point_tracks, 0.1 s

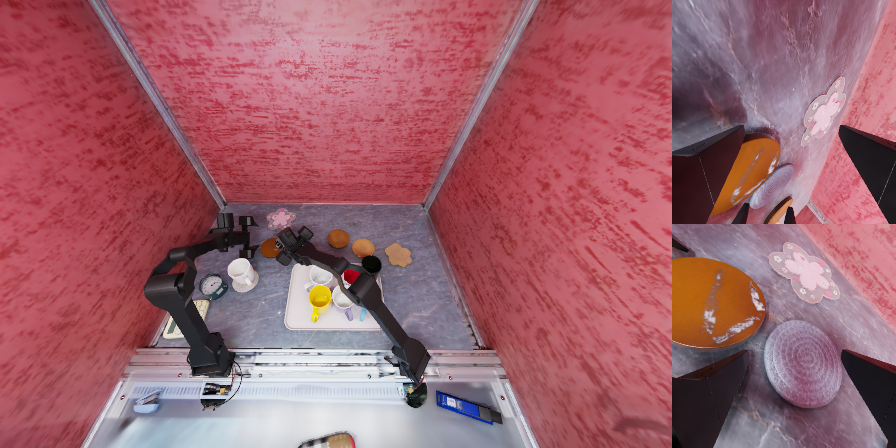R -200 86 914, -32 -14 94, 64 -76 11, 86. L -374 57 923, 27 -2 96, -1 -100 -2, 86. Camera 795, 1 -64 -77
0: (296.7, 248.9, 0.801)
1: (285.7, 251.0, 0.908)
2: (300.8, 233.6, 0.919)
10: (237.9, 238.3, 0.808)
11: (256.9, 224.8, 0.922)
12: (257.3, 247.1, 0.924)

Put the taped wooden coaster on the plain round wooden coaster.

0: (296.5, 249.8, 0.808)
1: (285.7, 251.7, 0.915)
2: (300.6, 234.4, 0.926)
10: (239.1, 239.6, 0.814)
11: (257.8, 226.1, 0.929)
12: (258.3, 248.3, 0.930)
